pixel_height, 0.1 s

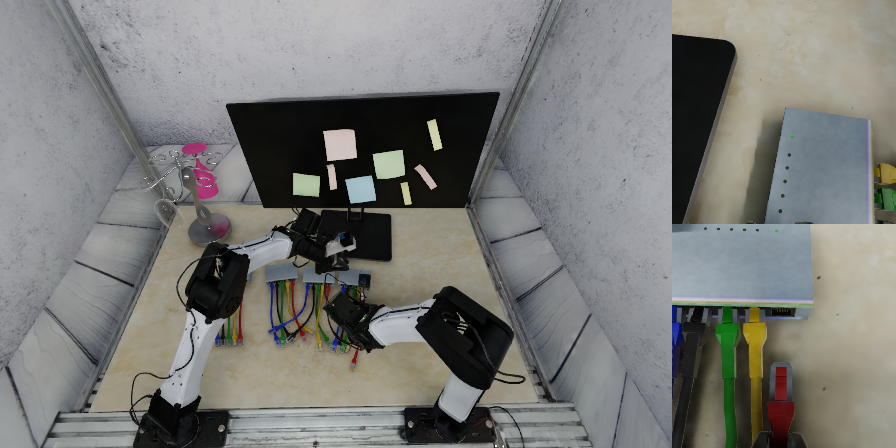R 70 849 436, 11 72 69, 99 -2 -13, 6. L 22 821 570, 78 63 2, 4 -1 -100, 14. Camera 877, 0 74 67, 100 1 0

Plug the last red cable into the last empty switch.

R363304029505501500494 L345265056500500500501
